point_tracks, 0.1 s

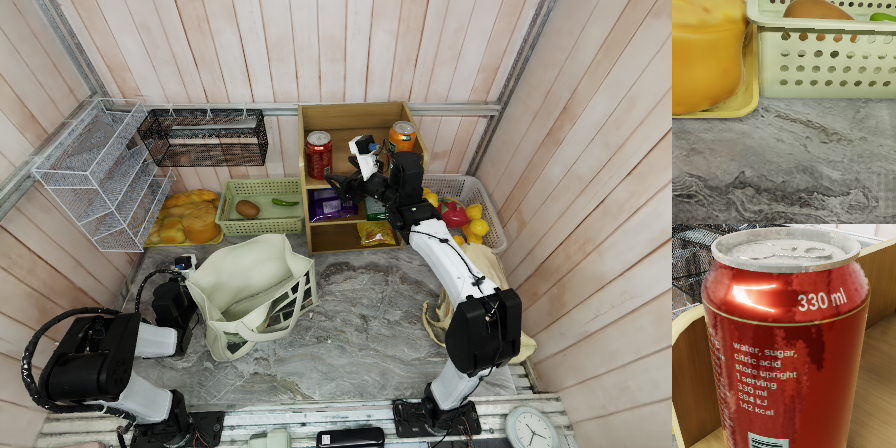R 13 -133 767, -75 -45 48, 66 -58 49, 86. L -379 139 916, 5 -56 83, 100 -2 -8, 93. Camera 879, 0 -64 -77
0: (381.8, 188.7, 0.708)
1: (326.8, 180.6, 0.741)
2: (354.9, 159.0, 0.792)
10: (187.8, 303.3, 0.817)
11: (224.8, 271.6, 0.912)
12: (187.3, 272.0, 0.921)

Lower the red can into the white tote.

0: (371.3, 186.8, 0.725)
1: (318.7, 177.8, 0.758)
2: (345.6, 158.3, 0.807)
